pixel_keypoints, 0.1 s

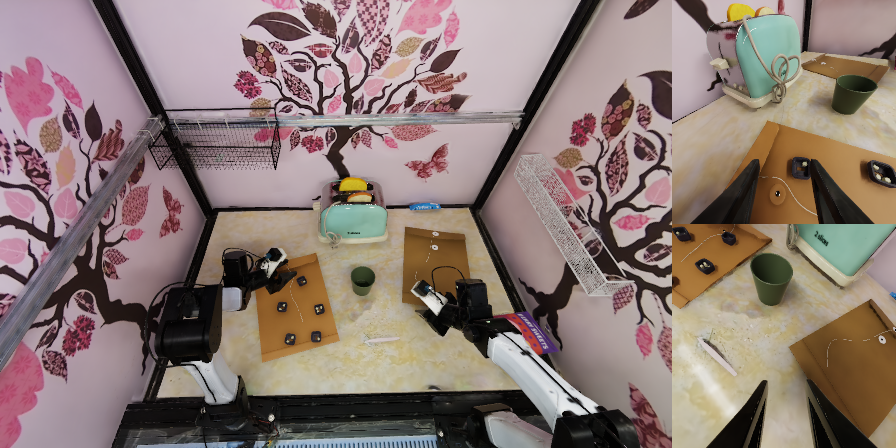R 256 244 831, -42 6 90, 65 -67 35, 42. L -158 147 941, 74 -21 64, 59 65 -48, 52. Camera 907, 0 -65 -76

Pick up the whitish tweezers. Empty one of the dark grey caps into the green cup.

R612641497575649489581625492 L423582529461586511456562510
